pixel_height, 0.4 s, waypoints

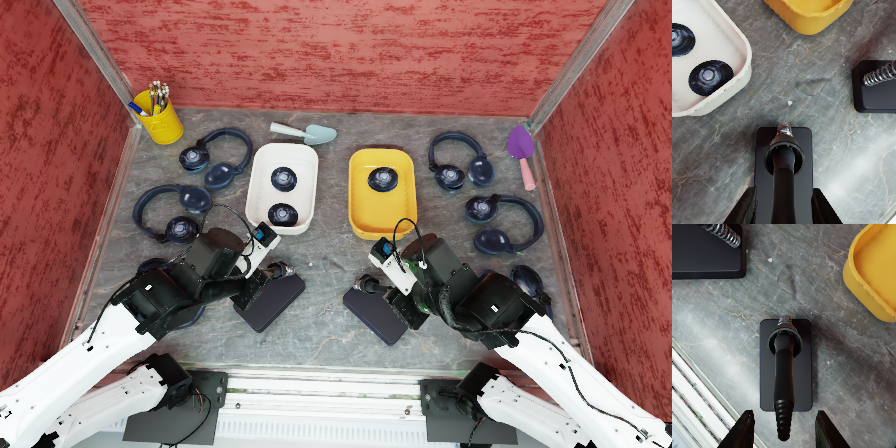R 118 699 193, -35 88 31, 68 1 73, 34. L -136 726 241, 41 80 44, 73 -1 -68, 33. Camera 901, 1 90 43, 100 -1 0

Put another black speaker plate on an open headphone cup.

R384290160502500503499 L244278212500498500501
